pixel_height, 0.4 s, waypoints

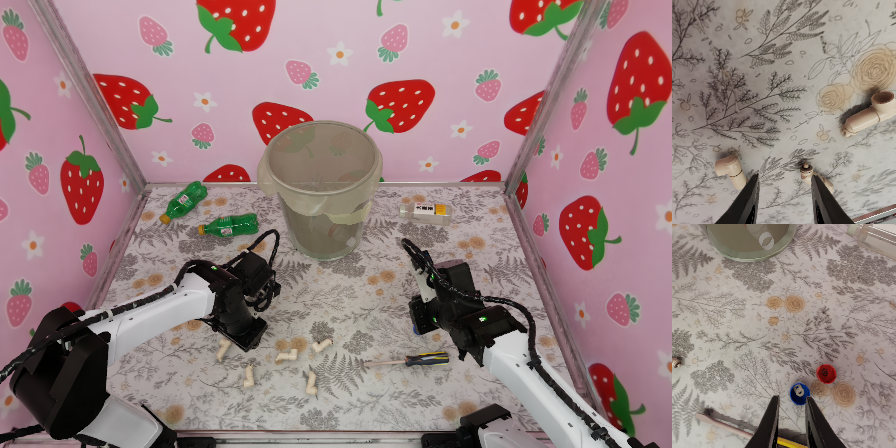R 168 743 404, -21 77 60, 94 -1 34, 22. L -202 809 357, 3 100 4, 82 0 -57, 39. Camera 875, -1 76 64, 100 1 0

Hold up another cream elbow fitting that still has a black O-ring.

R407282233508483504499 L307341068515531486501
